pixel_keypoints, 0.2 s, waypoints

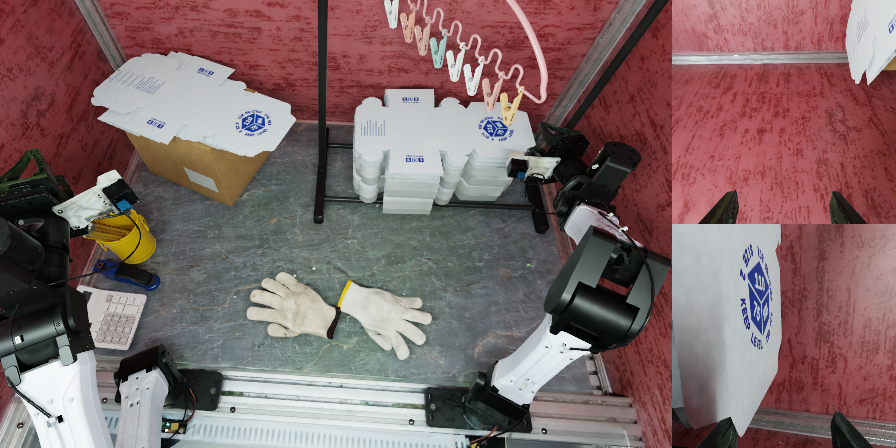R 438 -184 836, -23 -75 62, -2 -63 -77, 53. L -410 -76 550, -31 -83 47, -2 50 87, 54. Camera 853, 1 -50 -86

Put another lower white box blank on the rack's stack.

R736423497692405512704355521 L209527500228444503194392496
